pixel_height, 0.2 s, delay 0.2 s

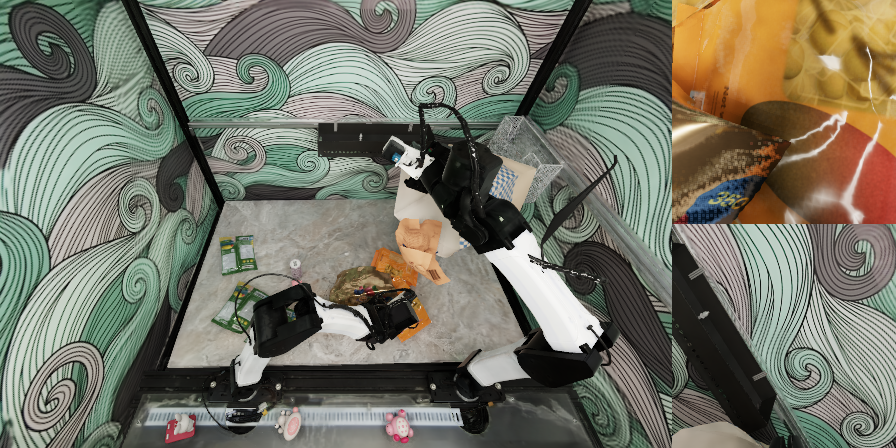R 176 340 515, -19 3 98, 47 -87 12, 3. L 169 844 365, 29 74 61, 66 31 -69, 79. Camera 887, 0 76 65, 100 0 0

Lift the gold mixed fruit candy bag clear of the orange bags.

R416148547500500500497 L382313029489503502517
